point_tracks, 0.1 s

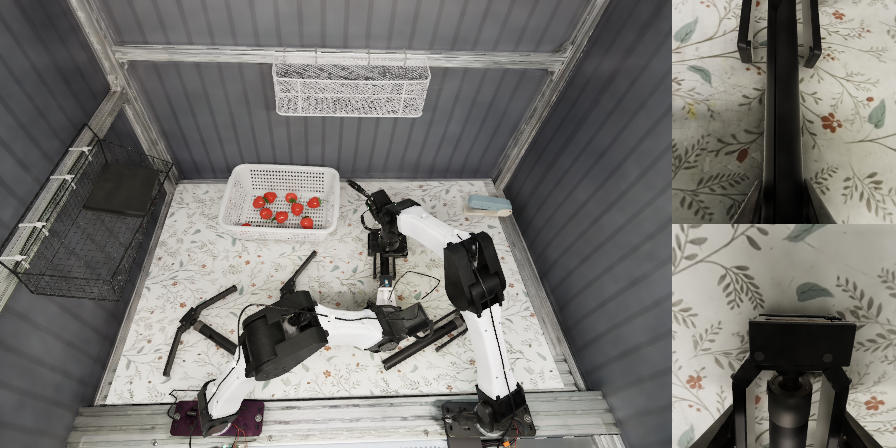R 146 91 1046, 0 47 88, 100 4 -2, 64. L 136 240 941, 13 -4 99, 99 -2 -13, 26. Camera 912, 2 -60 -80
0: (389.9, 236.6, 0.940)
1: (370.4, 253.6, 1.047)
2: (398.4, 254.8, 1.045)
10: (387.0, 327.4, 0.822)
11: (394.8, 312.7, 0.938)
12: (377.6, 312.5, 0.944)

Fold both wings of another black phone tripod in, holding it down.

0: (389.7, 236.8, 0.941)
1: (370.3, 253.7, 1.047)
2: (398.1, 254.9, 1.045)
10: (387.0, 327.4, 0.822)
11: (393.1, 312.7, 0.939)
12: (379.3, 312.5, 0.944)
